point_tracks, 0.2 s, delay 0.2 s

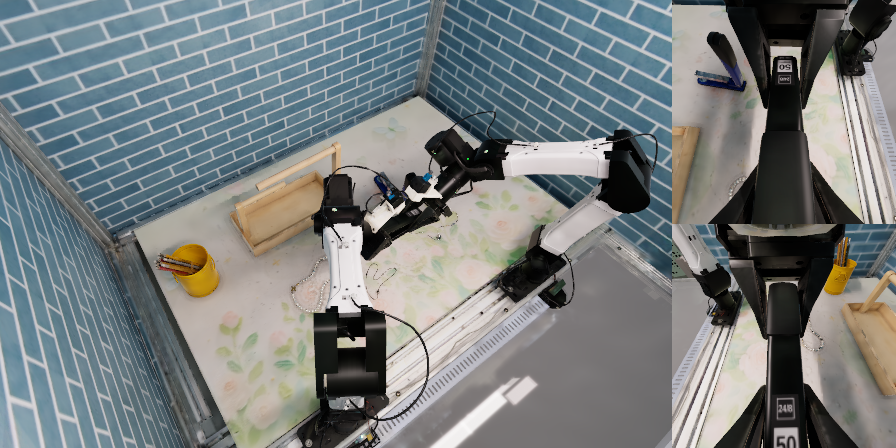R 166 -4 917, -71 69 13, -56 -67 49, 35. L 102 30 890, 57 12 82, 58 65 -50, 37. Camera 934, 0 -58 -81
0: (445.5, 186.1, 0.902)
1: (414.8, 230.3, 0.904)
2: (399.5, 214.6, 0.931)
10: (352.9, 231.6, 0.792)
11: (389.1, 245.8, 0.876)
12: (373.3, 229.1, 0.904)

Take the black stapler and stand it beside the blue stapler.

0: (445.3, 185.9, 0.902)
1: (409.5, 224.8, 0.913)
2: (404.0, 219.1, 0.923)
10: (353.3, 230.2, 0.792)
11: (393.1, 247.6, 0.869)
12: (371.0, 223.6, 0.909)
